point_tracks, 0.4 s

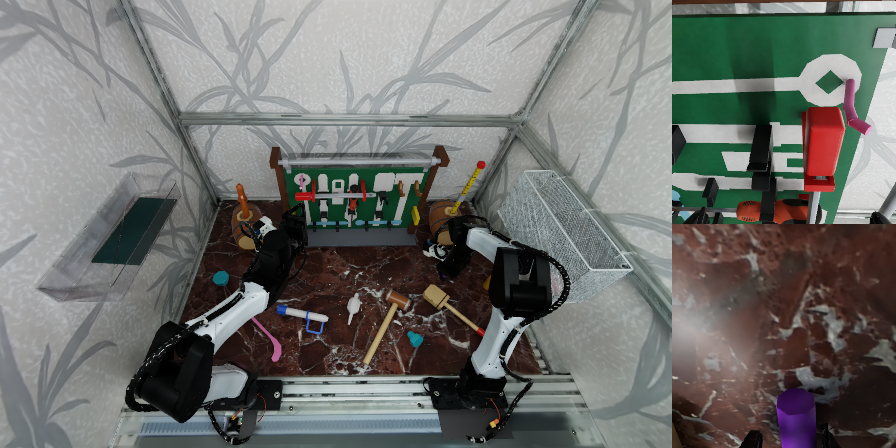R 389 183 971, -1 64 77, 76 -50 42, 29. L -99 -24 797, 22 -72 65, 3 -66 -75, 72. Camera 883, 1 -64 -77
0: (457.7, 257.1, 0.878)
1: (441.6, 279.6, 0.960)
2: (449.7, 271.6, 0.981)
10: (288.0, 248.0, 0.719)
11: (300.9, 204.5, 0.763)
12: (303.0, 226.2, 0.832)

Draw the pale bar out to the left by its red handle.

0: (462.5, 247.4, 0.847)
1: (444.9, 269.8, 0.934)
2: (453.5, 261.4, 0.954)
10: (290.1, 236.3, 0.728)
11: (302.5, 193.1, 0.767)
12: (305.0, 214.7, 0.838)
